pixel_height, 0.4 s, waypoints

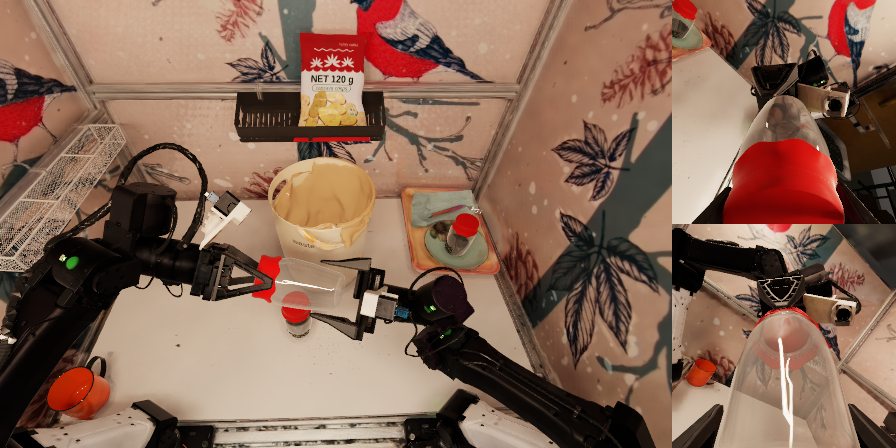R -15 471 280, -96 -26 5, 20 -57 80, 81. L -108 432 276, 95 31 -3, 20 -70 -68, 65. Camera 841, 1 74 67, 100 -1 0

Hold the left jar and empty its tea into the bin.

R363297365505499502513 L256278397506496506460
